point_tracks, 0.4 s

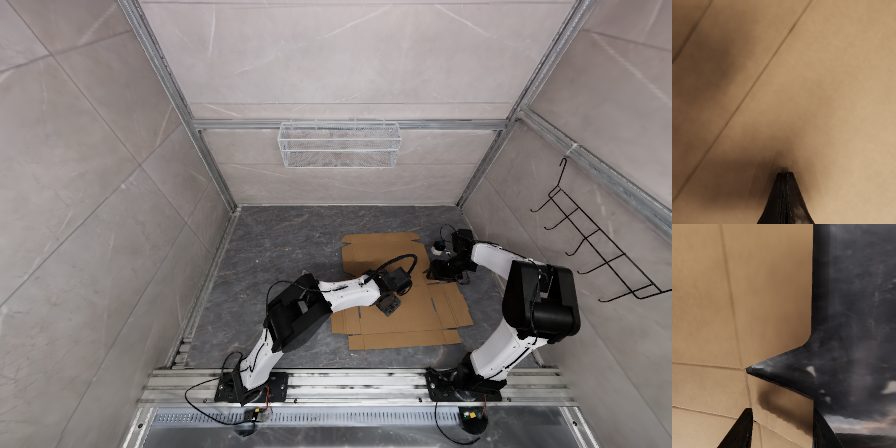R 378 205 847, -23 52 82, 97 13 19, 40. L 179 281 792, 27 45 85, 62 59 -51, 0. Camera 801, 0 -65 -76
0: (454.8, 265.7, 0.748)
1: (427.0, 276.3, 0.841)
2: (440.7, 277.7, 0.852)
10: (382.4, 296.0, 0.690)
11: (387.4, 303.8, 0.787)
12: (383.4, 299.5, 0.797)

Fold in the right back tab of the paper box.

0: (446.8, 260.3, 0.721)
1: (421.4, 271.9, 0.819)
2: (435.0, 272.5, 0.827)
10: (379.2, 299.6, 0.706)
11: (383.1, 307.8, 0.803)
12: (379.1, 303.5, 0.813)
